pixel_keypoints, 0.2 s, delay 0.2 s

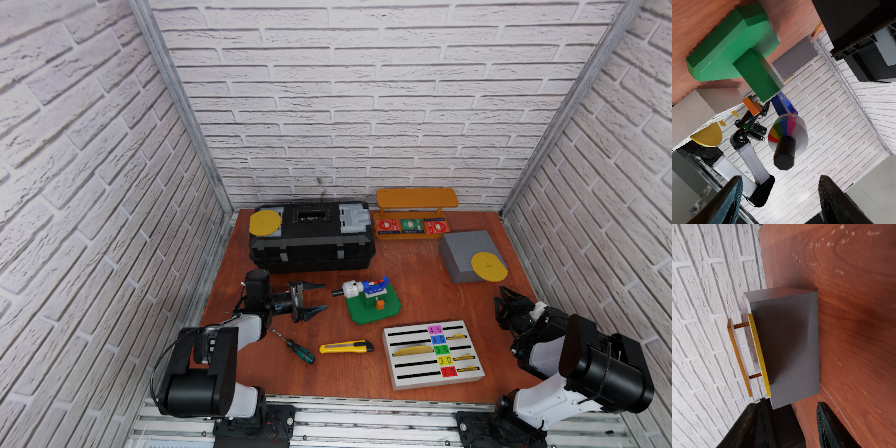R 507 219 880, -6 -51 86, -6 86 50, 41. L -41 208 817, 95 -9 30, -11 -99 6, 54. Camera 894, -2 -65 -76

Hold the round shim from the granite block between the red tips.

R692644488670583478664599480 L444619500484587500487630500
